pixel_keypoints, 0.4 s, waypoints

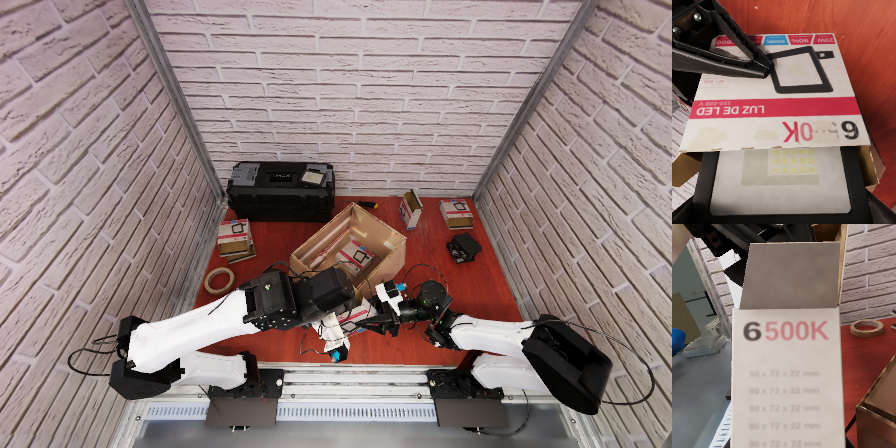R 61 236 696, -99 8 -6, -10 -62 78, 37. L -4 185 645, 36 19 91, -86 45 24, 90. Camera 893, 2 -63 -78

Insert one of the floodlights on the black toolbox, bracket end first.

R569630500525650504522625496 L479622504489624496513607510
